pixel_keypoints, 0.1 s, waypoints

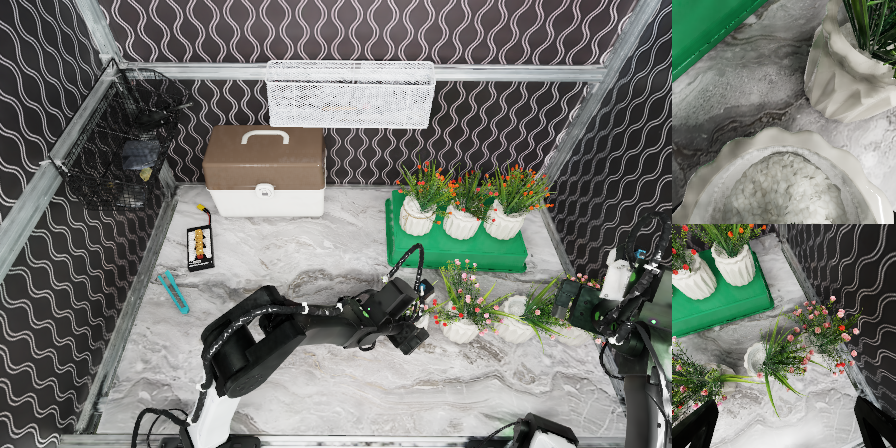R 445 138 686, 26 -5 97, 93 29 -23, 99. L 170 223 918, 56 17 81, 56 65 -52, 92. Camera 894, 1 -63 -77

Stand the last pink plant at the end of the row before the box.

R784648500716600501791636500 L547645506586668507557617503
